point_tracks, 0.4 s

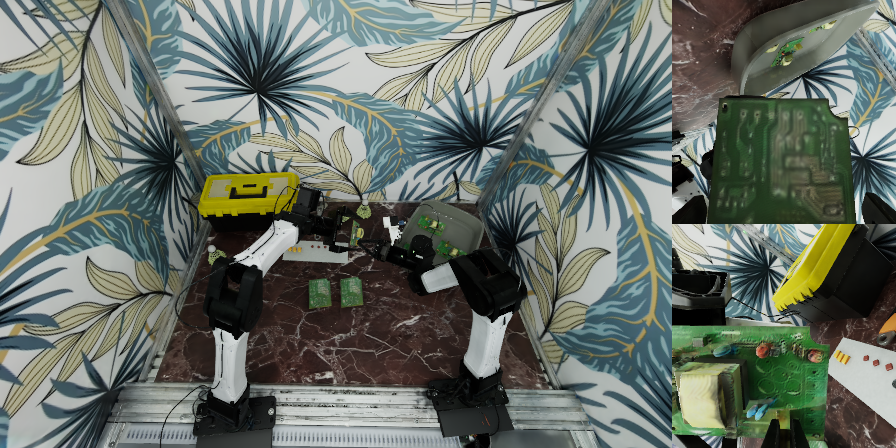R 81 60 883, -92 -32 23, 20 12 97, 7. L 61 28 848, 91 20 36, 17 -98 11, 90. Camera 887, 1 -63 -78
0: (398.6, 256.2, 0.855)
1: (361.1, 242.7, 0.870)
2: (362.1, 243.2, 0.896)
10: (319.0, 225.5, 0.805)
11: (358.9, 215.4, 0.855)
12: (353.1, 251.2, 0.842)

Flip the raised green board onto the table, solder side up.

0: (398.5, 256.2, 0.855)
1: (361.3, 242.6, 0.873)
2: (362.0, 243.0, 0.893)
10: (318.8, 225.6, 0.805)
11: (357.1, 225.0, 0.851)
12: (354.4, 241.7, 0.846)
